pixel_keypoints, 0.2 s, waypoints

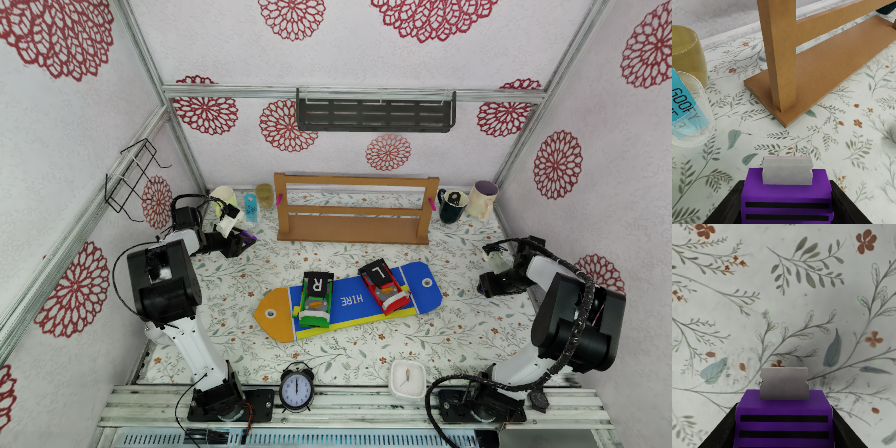R 463 194 925, -7 38 92, 99 -9 11, 53. L -285 43 972, 63 -7 78, 71 47 -53, 54. Camera 876, 1 -64 -77

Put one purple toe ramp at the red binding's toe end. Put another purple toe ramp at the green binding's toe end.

R672593468640605474655601472 L376525465417528476409517465
